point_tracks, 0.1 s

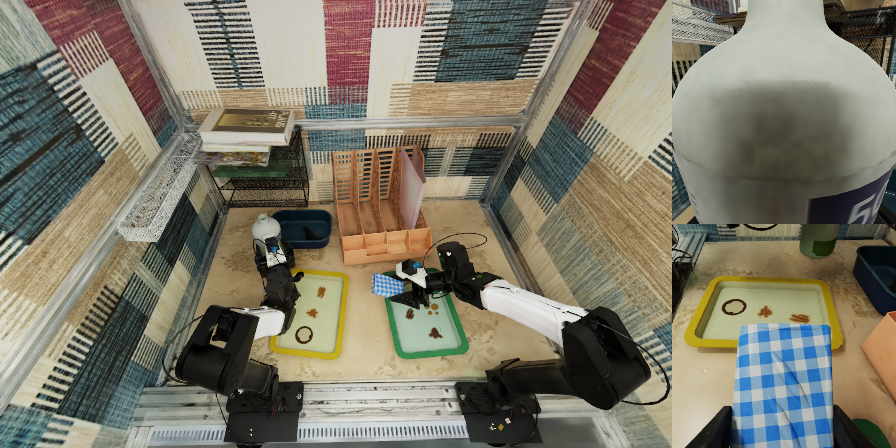R 165 182 809, -88 21 43, 12 -77 63, 59. L -199 58 851, -40 -73 55, 92 -29 28, 66. Camera 882, -3 -66 -75
0: (437.5, 282.8, 0.758)
1: (394.1, 301.0, 0.785)
2: (393.9, 275.7, 0.834)
10: (281.2, 276.6, 0.785)
11: (283.4, 238.9, 0.863)
12: (255.2, 247.7, 0.839)

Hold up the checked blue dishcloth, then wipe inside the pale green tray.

0: (440.5, 282.6, 0.760)
1: (399.2, 298.6, 0.800)
2: (397.8, 286.2, 0.825)
10: (274.5, 271.5, 0.803)
11: (265.8, 238.0, 0.872)
12: (251.4, 244.1, 0.856)
